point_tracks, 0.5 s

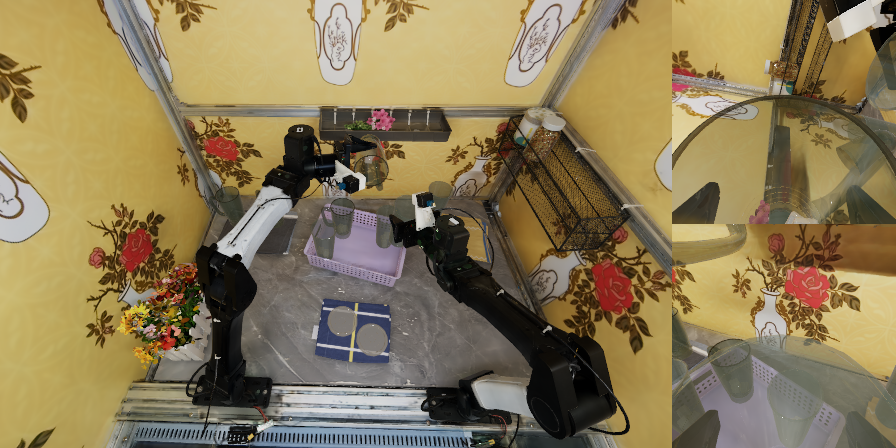R 194 -25 796, -34 -57 75, 94 -27 21, 80. L 86 -156 724, 98 -12 16, -1 78 62, 80. Camera 883, -1 -63 -78
0: (431.0, 242.0, 0.707)
1: (389.6, 220.0, 0.786)
2: (421.6, 210.5, 0.807)
10: (323.0, 166.1, 0.705)
11: (368.2, 179.6, 0.756)
12: (371.6, 143.2, 0.693)

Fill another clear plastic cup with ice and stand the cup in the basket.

0: (400.0, 256.8, 0.655)
1: (353.2, 237.6, 0.723)
2: (384.7, 221.7, 0.755)
10: (323.8, 169.7, 0.711)
11: (368.3, 183.0, 0.758)
12: (372.3, 151.5, 0.706)
